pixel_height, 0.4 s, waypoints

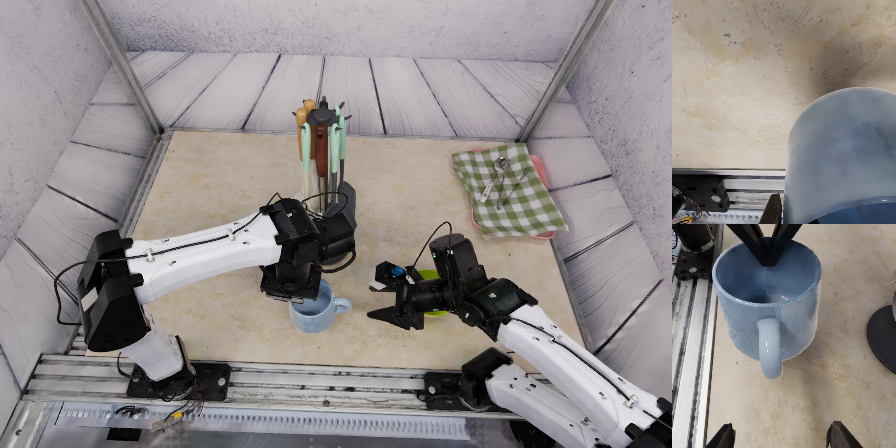R 88 681 274, -82 56 12, 16 1 99, 48. L -80 689 287, -12 99 0, 99 11 -12, 6. Camera 825, 1 83 56, 100 -2 0

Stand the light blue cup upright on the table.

R374304146500496502501 L290296136501500501494
